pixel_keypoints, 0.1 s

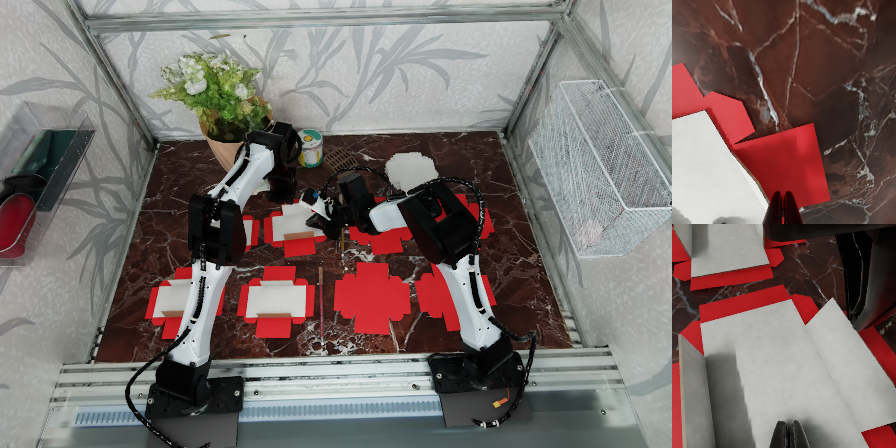R -69 -3 1057, -81 14 58, 25 -81 53, 2. L -130 -65 1070, 12 47 88, 13 -88 45, 0. Camera 903, -2 -54 -84

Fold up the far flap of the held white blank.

R512497513477511517478505513 L443432492454468490453477489
